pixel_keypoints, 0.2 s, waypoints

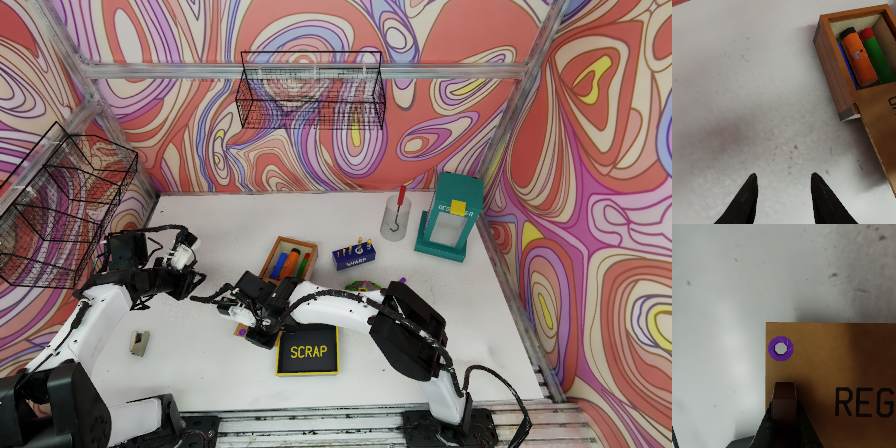R -188 266 820, -40 53 74, 26 -72 65, 14. L -351 127 842, 32 3 95, 87 38 -31, 35. Camera 874, 0 -64 -77

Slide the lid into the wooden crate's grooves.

R436636506423663513426652502 L321584500368581501354569498
